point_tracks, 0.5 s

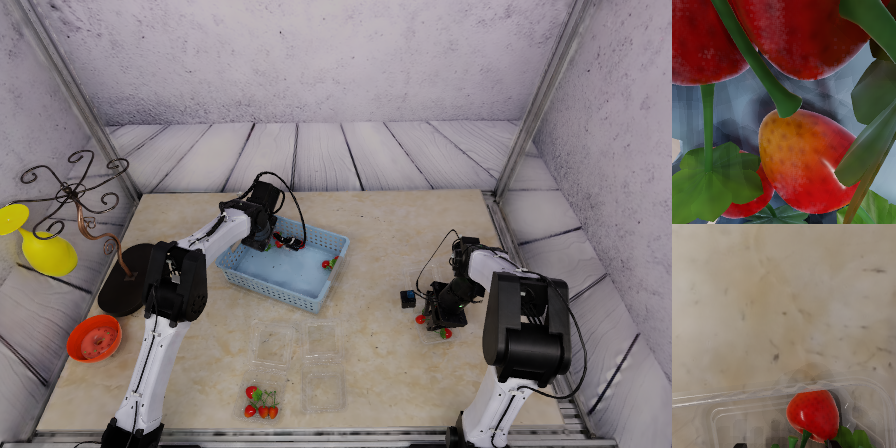R 225 229 914, -33 63 70, -4 -75 66, 32. L -212 35 1101, -10 21 97, -35 91 -24, 12. Camera 874, -1 -66 -75
0: (457.7, 294.6, 0.830)
1: (432.2, 330.0, 0.897)
2: (427.9, 310.2, 0.931)
10: (258.3, 227.7, 0.985)
11: (260.3, 241.3, 1.098)
12: (264.7, 231.2, 1.105)

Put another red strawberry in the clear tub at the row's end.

0: (457.8, 294.3, 0.830)
1: (432.3, 330.0, 0.896)
2: (427.9, 310.0, 0.931)
10: (257.9, 227.3, 0.983)
11: (260.7, 239.4, 1.097)
12: (263.5, 233.1, 1.102)
